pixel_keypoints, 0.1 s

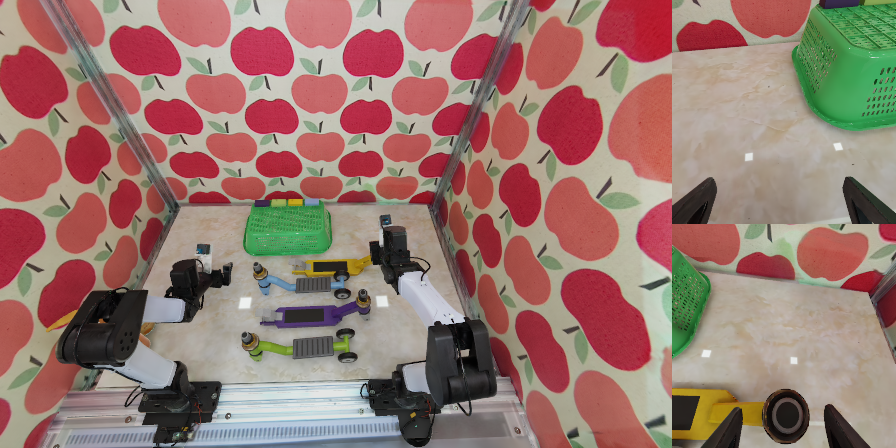R 156 66 901, -1 -24 97, 99 -12 -2, 54. L -409 138 949, 5 -38 92, 100 9 -2, 89. Camera 879, 2 -66 -75

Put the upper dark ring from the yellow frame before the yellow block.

R554549500538532500558528500 L364590500
